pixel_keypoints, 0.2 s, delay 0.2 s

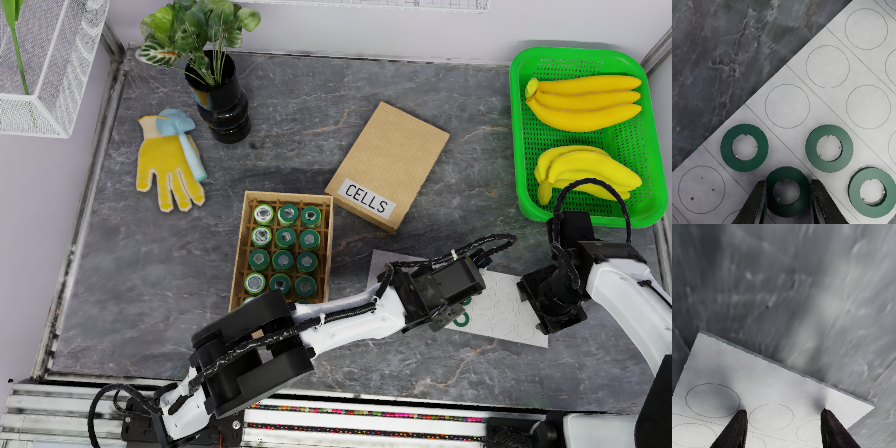R 357 157 884, -1 43 90, 36 85 -40, 49. L 192 126 895, 40 5 91, 56 78 -29, 30. Camera 901, 0 -34 -94

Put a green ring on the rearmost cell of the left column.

R724602502686606502707663499 L574580398597593414581561413
